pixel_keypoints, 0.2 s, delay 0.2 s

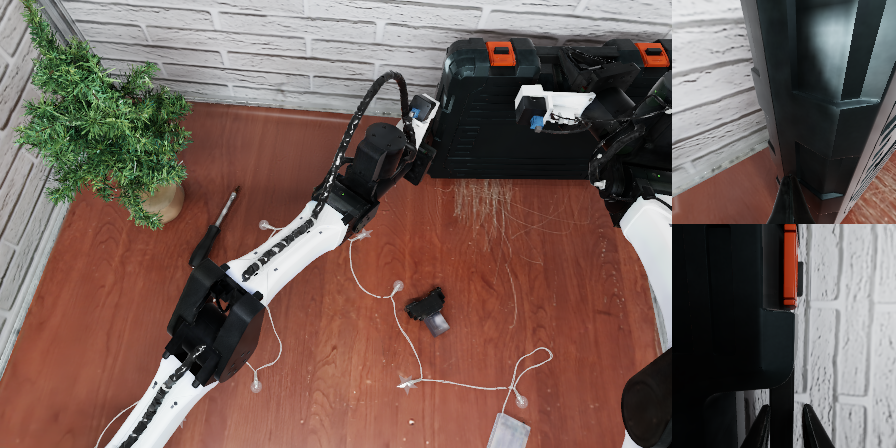R 337 -238 634, -28 -83 49, -1 -51 -86, 24. L 158 -162 770, 61 -57 55, 77 58 -26, 0. Camera 757, 0 -41 -91

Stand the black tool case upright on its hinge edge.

R777349509724281509736248517 L552416498593370497584361497
